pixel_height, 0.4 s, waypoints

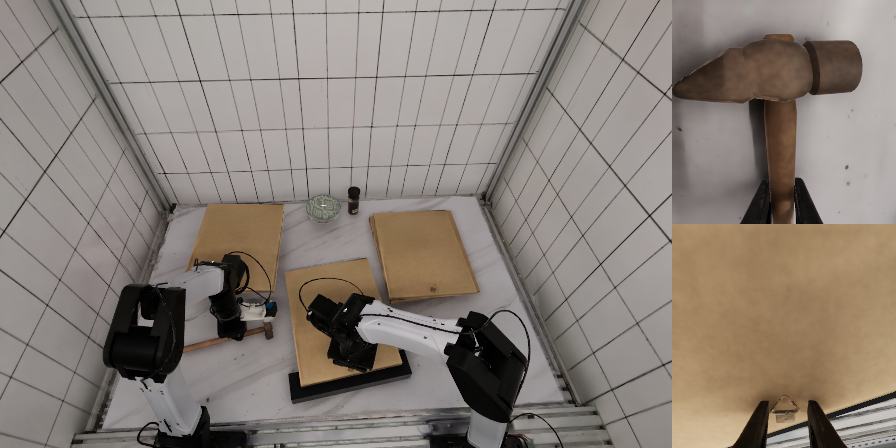R 39 853 289, 2 100 -1, 96 -2 -28, 30. L -262 903 380, 4 99 -14, 26 -15 -95, 15. Camera 919, 0 76 65, 100 0 0

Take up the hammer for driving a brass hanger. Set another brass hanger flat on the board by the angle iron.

R352356092505501508525 L237331044504500501485
